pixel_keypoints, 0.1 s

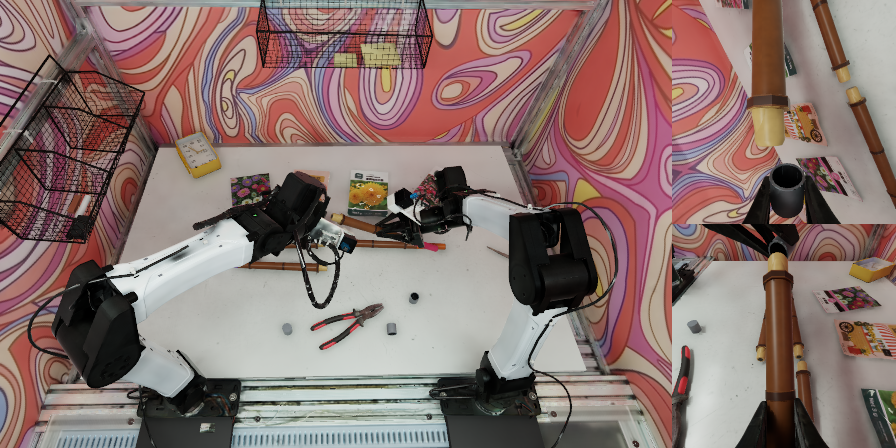R 104 13 869, -93 20 29, -1 -83 55, 19. L -44 -20 817, 26 -16 95, -42 87 26, 21. Camera 854, 1 -57 -82

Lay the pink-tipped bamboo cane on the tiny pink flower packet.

R597493500545514506544503494 L462496497480486493484475499
